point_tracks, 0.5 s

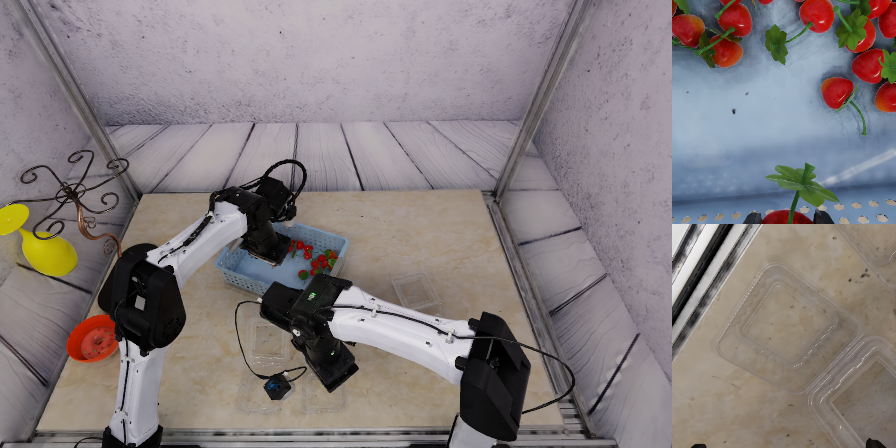R -21 273 731, 2 65 76, -62 -59 52, 67. L -149 84 936, 11 49 86, 89 34 -30, 21. Camera 874, -1 -66 -75
0: (322.3, 340.3, 0.640)
1: (339.2, 385.0, 0.709)
2: (311.5, 349.4, 0.754)
10: (261.9, 235.5, 0.832)
11: (282.4, 261.5, 0.930)
12: (268.3, 255.3, 0.942)

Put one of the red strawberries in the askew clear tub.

0: (322.3, 340.3, 0.640)
1: (339.3, 385.1, 0.708)
2: (311.4, 349.2, 0.754)
10: (259.2, 232.9, 0.819)
11: (279.1, 258.1, 0.919)
12: (268.2, 253.4, 0.928)
